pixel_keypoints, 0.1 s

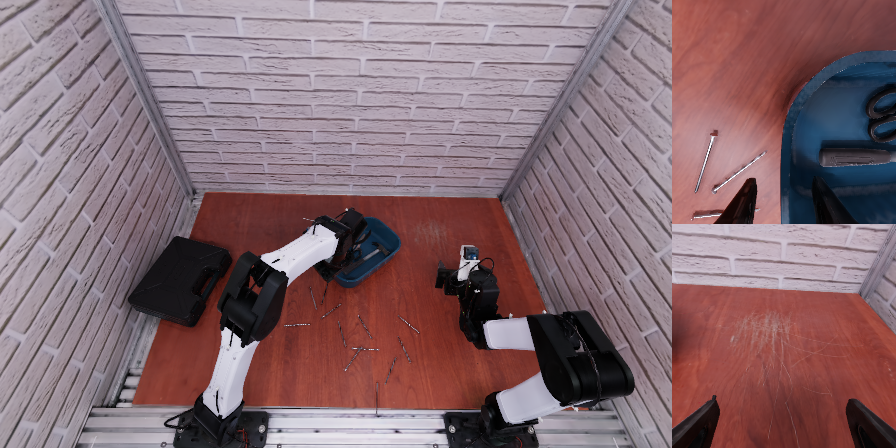R 349 120 937, 8 -51 86, 100 1 -9, 89. L -14 133 948, -8 43 90, 76 -55 33, 39. Camera 887, 3 -63 -78

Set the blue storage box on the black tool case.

R632606500 L497551525504560524486581523
